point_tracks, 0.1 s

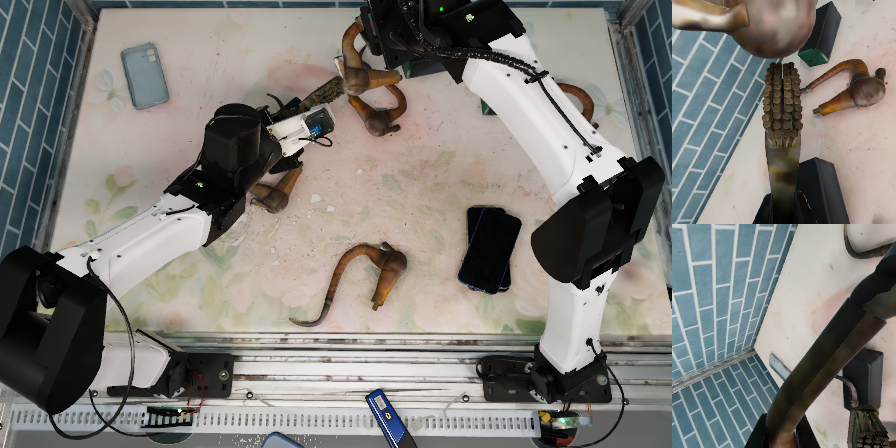R 43 -299 732, -47 -35 81, 34 78 53, 17. L -65 -175 780, 43 -63 64, 47 77 44, 14. Camera 843, -1 -34 -94
0: (411.9, 26.5, 0.634)
1: (360.9, 12.3, 0.722)
2: (368.3, 36.8, 0.742)
10: (255.2, 155.4, 0.702)
11: (301.0, 124.1, 0.787)
12: (290.1, 105.6, 0.772)

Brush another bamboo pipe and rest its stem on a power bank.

0: (411.0, 26.2, 0.635)
1: (362.2, 17.7, 0.727)
2: (366.3, 31.0, 0.738)
10: (255.2, 155.4, 0.702)
11: (298.7, 120.3, 0.784)
12: (292.4, 109.5, 0.775)
